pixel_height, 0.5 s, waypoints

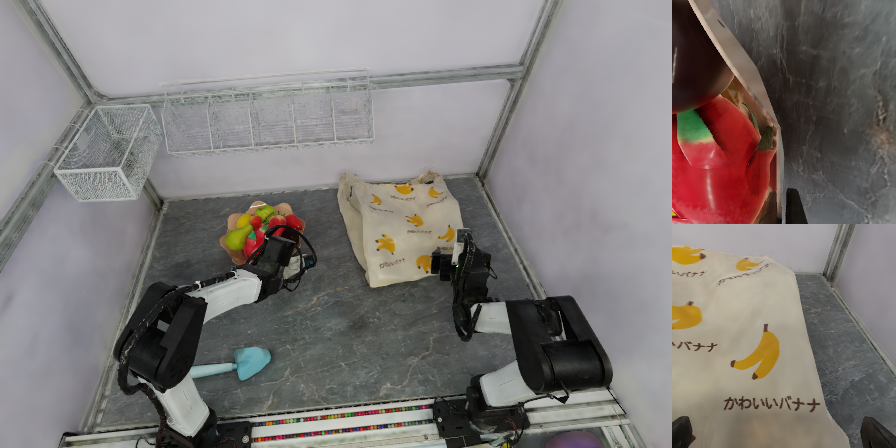R 307 776 524, 17 34 92, 98 -13 -14, 96. L -208 812 511, -21 72 66, 20 70 -69, 3. Camera 873, -2 78 63, 100 3 0

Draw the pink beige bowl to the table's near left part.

R457252097 L269295061501470501497
